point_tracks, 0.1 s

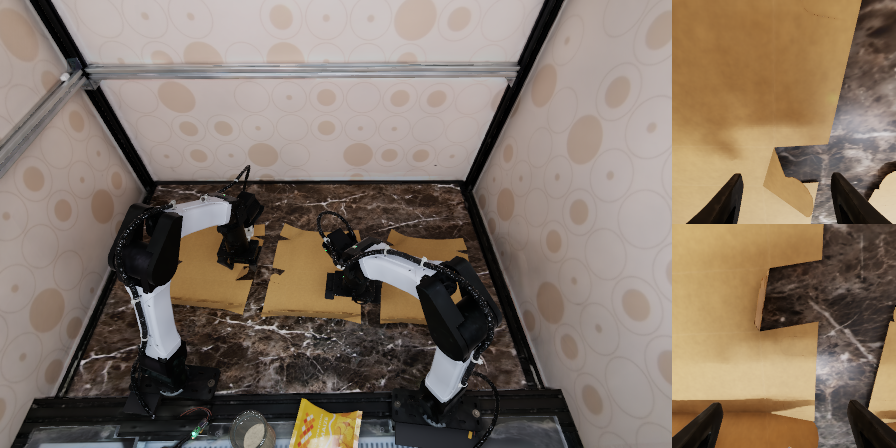R 41 193 915, -4 51 86, 100 9 -1, 93. L -270 124 994, -3 68 73, 100 8 -3, 64. Camera 887, 1 -62 -78
0: (355.3, 279.2, 0.812)
1: (330.2, 294.0, 0.915)
2: (372.3, 298.0, 0.915)
10: (235.9, 240.0, 0.906)
11: (257.7, 267.7, 0.993)
12: (229.2, 265.4, 0.995)

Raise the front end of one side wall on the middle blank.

0: (352.9, 286.4, 0.832)
1: (328.4, 300.5, 0.935)
2: (369.8, 303.7, 0.935)
10: (242.2, 242.9, 0.908)
11: (253.1, 270.7, 0.996)
12: (233.7, 266.8, 0.994)
